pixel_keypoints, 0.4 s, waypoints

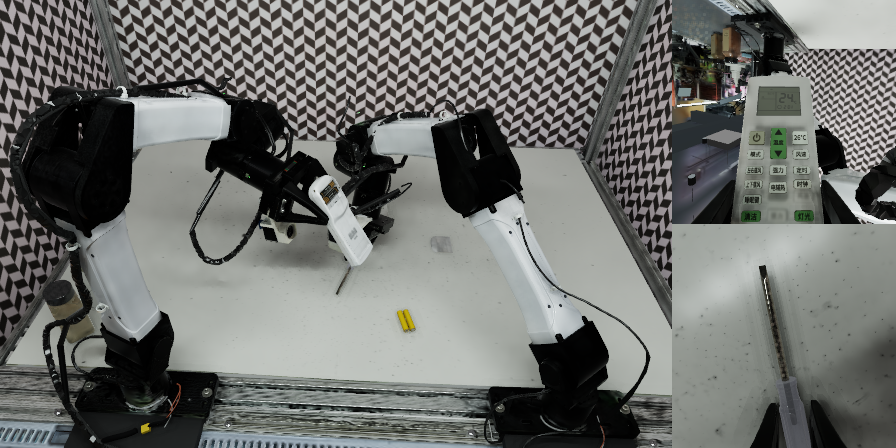R 36 63 982, -21 93 32, -86 -33 39, 19. L -10 -24 752, 86 48 -16, 43 -52 74, 53. Camera 707, 0 -75 -66

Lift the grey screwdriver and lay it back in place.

R532460500525552501512544498 L426419499498467480488484520
